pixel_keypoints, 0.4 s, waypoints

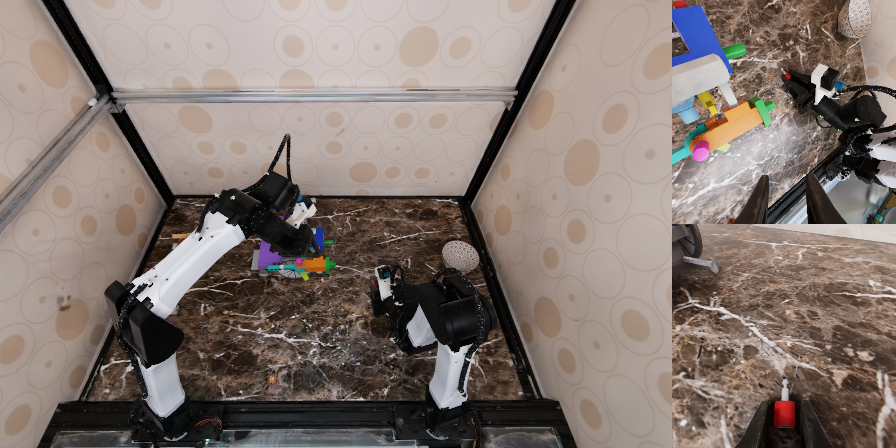R 125 195 973, -34 -35 88, 93 -29 24, 23. L -58 70 761, 56 45 69, 79 -6 -60, 27. Camera 888, 1 -64 -77

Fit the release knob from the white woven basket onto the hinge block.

R559628500536596502544592498 L442511500483543500469543500
